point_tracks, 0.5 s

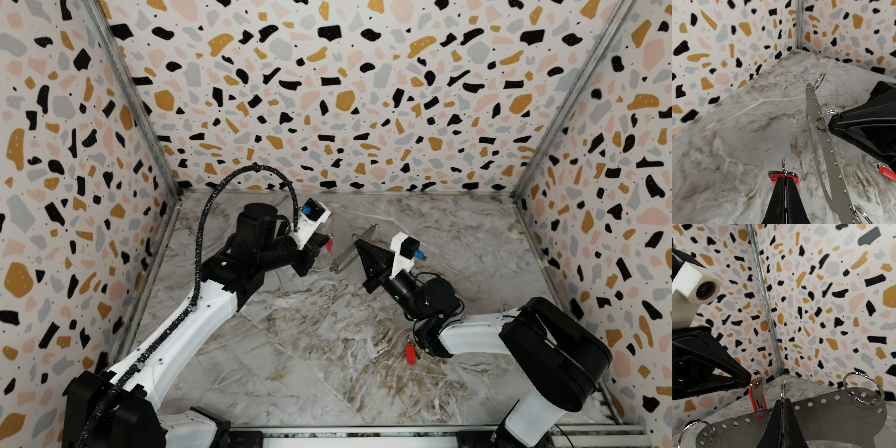R 54 46 766, -68 -71 18, 63 -43 65, 2. L -26 34 761, 70 -17 69, 62 63 -47, 2. Camera 875, 2 -64 -77
0: (401.0, 287.3, 0.744)
1: (358.2, 247.8, 0.759)
2: (364.1, 243.0, 0.773)
10: (277.5, 252.8, 0.678)
11: (326.8, 243.4, 0.755)
12: (320.5, 236.5, 0.766)

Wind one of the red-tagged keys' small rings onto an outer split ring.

0: (397.1, 284.4, 0.752)
1: (354.9, 245.2, 0.768)
2: (360.0, 241.3, 0.782)
10: (283.0, 238.6, 0.700)
11: (334.7, 239.3, 0.766)
12: (331.1, 231.9, 0.776)
